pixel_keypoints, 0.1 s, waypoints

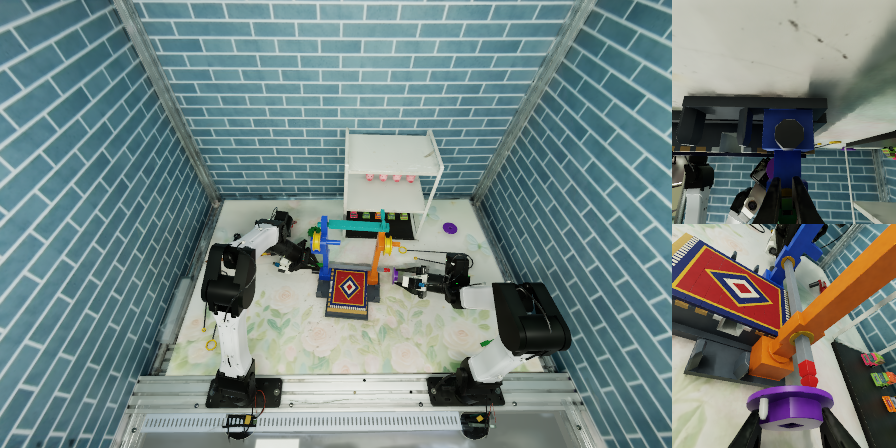R 207 174 910, -87 -8 48, 12 -99 5, 41. L -65 144 941, 72 50 48, 8 -74 66, 10. Camera 892, 0 -63 -78

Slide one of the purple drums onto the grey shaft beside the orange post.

R599584512561576508562568501 L453538499482559496480566503
